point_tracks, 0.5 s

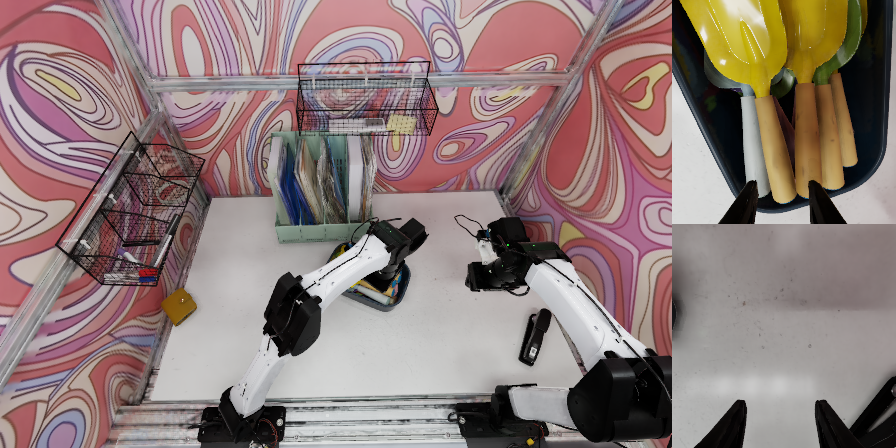R 373 151 808, 1 37 93, 100 -2 -1, 49. L 122 151 851, 2 46 89, 60 -71 36, 34. Camera 872, -2 -63 -78
0: (502.2, 271.6, 0.697)
1: (466.6, 282.5, 0.808)
2: (493.1, 282.0, 0.808)
10: (385.9, 264.2, 0.744)
11: (386.0, 272.0, 0.860)
12: (375.1, 287.3, 0.841)

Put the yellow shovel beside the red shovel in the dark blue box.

0: (502.2, 271.5, 0.697)
1: (466.4, 282.4, 0.808)
2: (493.3, 281.9, 0.808)
10: (357.3, 260.6, 0.713)
11: (363.8, 270.3, 0.827)
12: (346.5, 285.2, 0.809)
